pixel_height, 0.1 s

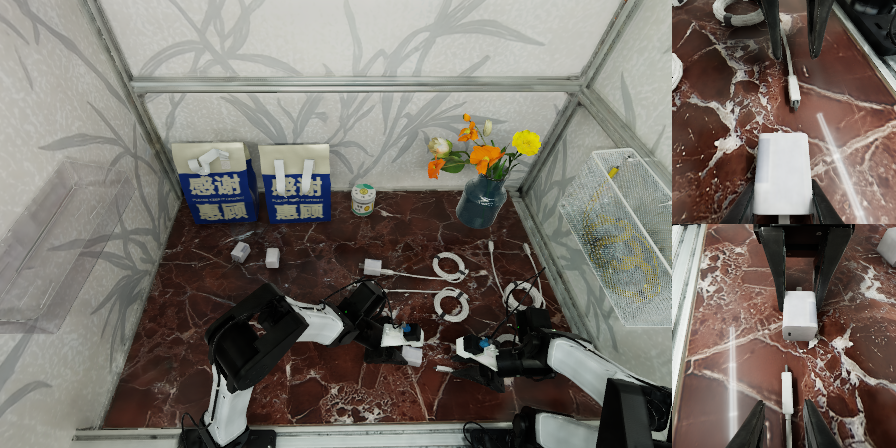R 279 831 268, -79 60 13, 18 2 98, 28. L 163 854 304, 77 61 -18, -21 -3 -98, 35. Camera 875, 0 77 63, 100 -1 0

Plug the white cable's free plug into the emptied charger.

R450368020500495498500 L404357020502491499465
